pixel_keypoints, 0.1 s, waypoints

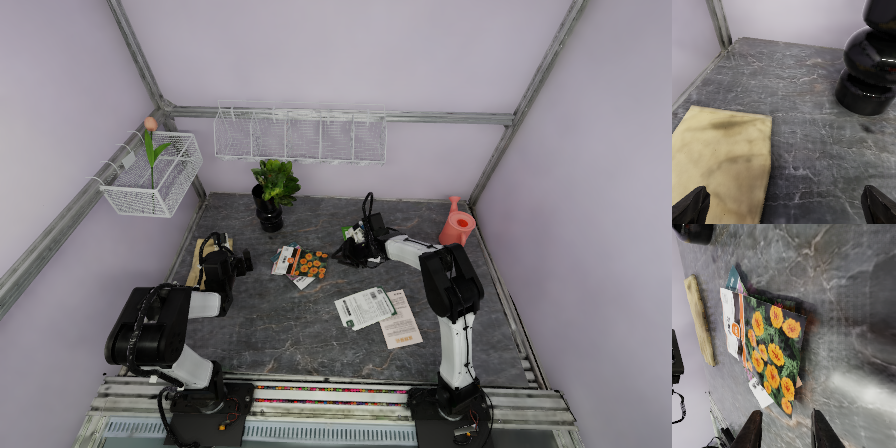R 6 117 960, -76 29 58, 63 55 55, 30. L -344 99 929, -20 -42 88, 98 -12 16, 92. Camera 867, 2 -65 -76

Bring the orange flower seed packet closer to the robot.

R530539499496548497503557491
